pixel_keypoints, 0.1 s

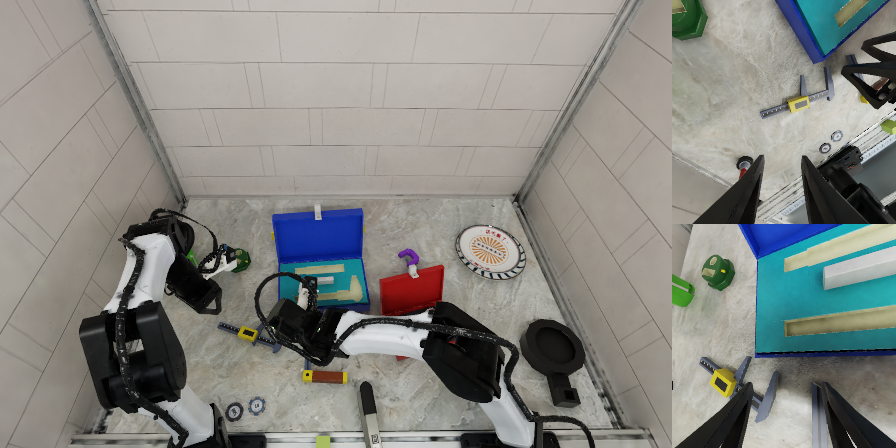R -97 241 890, -31 7 95, 94 17 29, 69. L -285 185 819, 22 65 73, 80 31 -52, 38. Camera 886, 1 -65 -76

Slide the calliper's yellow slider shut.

R468676479436656471467663478 L352579512386628514370618504
